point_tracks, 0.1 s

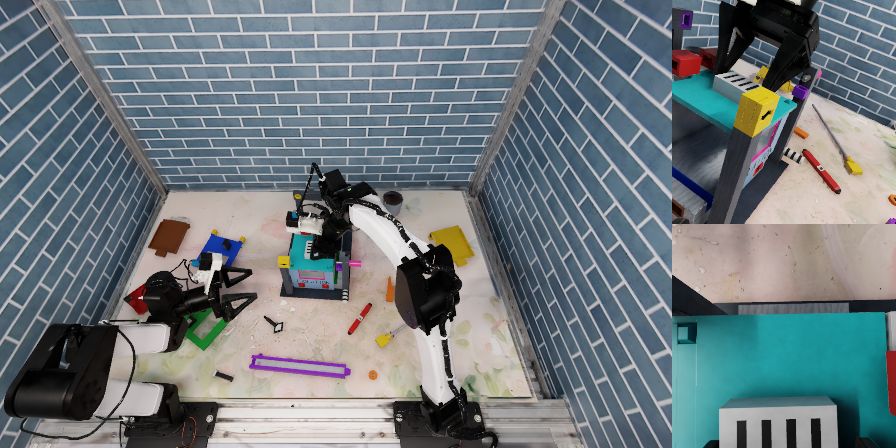R -55 61 875, -48 51 71, 8 -79 61, 62. L -215 149 798, 94 -25 24, 33 47 -82, 94. Camera 875, -2 -63 -78
0: (337.3, 224.1, 0.789)
1: (313.8, 259.6, 0.850)
2: (317.5, 234.5, 0.900)
10: (198.0, 299.6, 0.769)
11: (251.5, 299.8, 0.751)
12: (246.2, 270.9, 0.844)

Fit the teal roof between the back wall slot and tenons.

0: (351.0, 215.4, 0.749)
1: (324.2, 253.0, 0.808)
2: (329.0, 227.5, 0.860)
10: (198.0, 299.6, 0.769)
11: (251.5, 299.9, 0.750)
12: (246.2, 270.7, 0.845)
